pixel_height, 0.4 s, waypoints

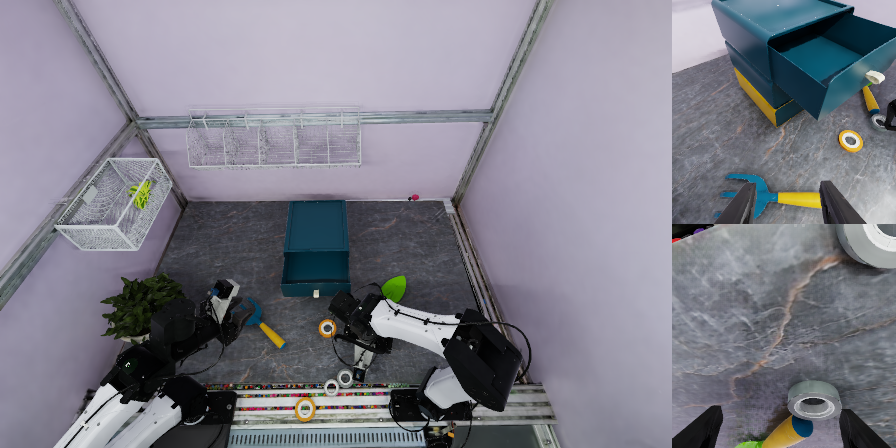R 87 860 278, 11 99 13, -96 7 29, 84. L -237 692 306, 53 48 70, 80 -1 -60, 45. Camera 899, -1 77 64, 100 1 0

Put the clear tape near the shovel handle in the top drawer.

R362331051508500506501 L244306208500500500501
